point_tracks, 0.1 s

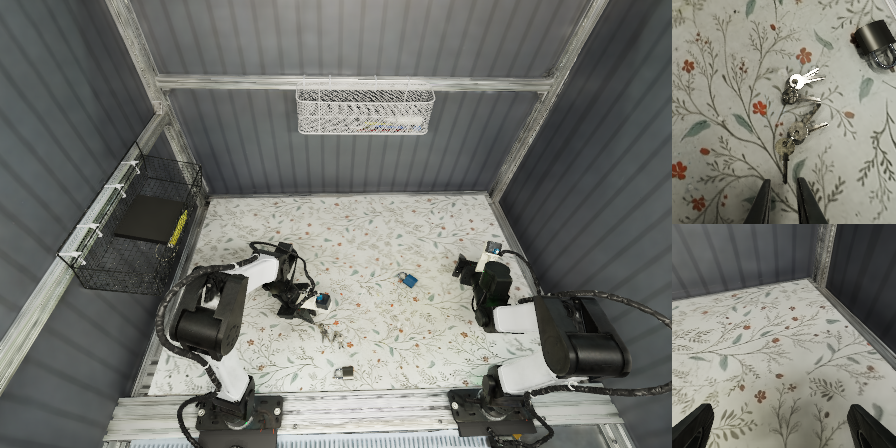R 426 113 946, 23 -47 85, 97 22 -14, 94. L -71 261 886, 52 69 51, -33 71 -62, 20. Camera 890, 1 -65 -76
0: (483.7, 286.7, 0.844)
1: (457.8, 256.9, 0.954)
2: (496.5, 265.7, 0.938)
10: (285.5, 291.7, 0.825)
11: (308.2, 322.6, 0.874)
12: (313.6, 310.0, 0.899)

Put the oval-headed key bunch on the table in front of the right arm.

10: (285.6, 291.8, 0.825)
11: (308.6, 322.8, 0.872)
12: (313.9, 310.3, 0.897)
